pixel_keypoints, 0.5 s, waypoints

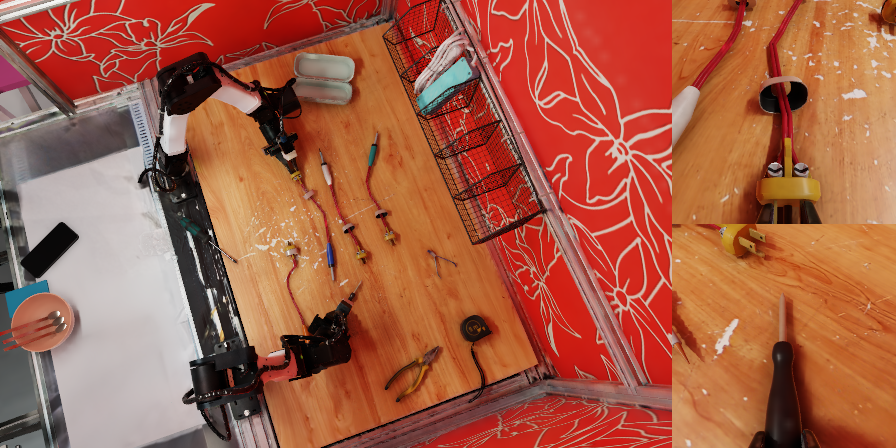R 16 235 1366, 41 -51 76, 85 52 -11, 18. L -124 -159 1470, 43 86 29, -86 48 -15, 14. Camera 1400, 1 -26 -97

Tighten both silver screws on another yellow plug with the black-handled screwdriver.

R467603419481567437489575438 L432362485453418495460412490
